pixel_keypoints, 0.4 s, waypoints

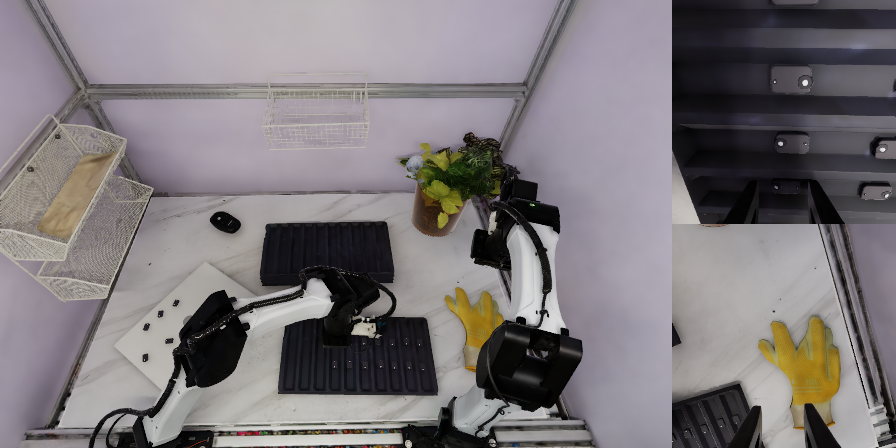R 344 84 828, 8 39 92, 96 22 -18, 27. L 3 284 900, 1 62 79, -2 79 -62, 28. Camera 905, 0 -63 -77

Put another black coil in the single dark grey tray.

R667528500640552499658558501 L493629450498675457498641461
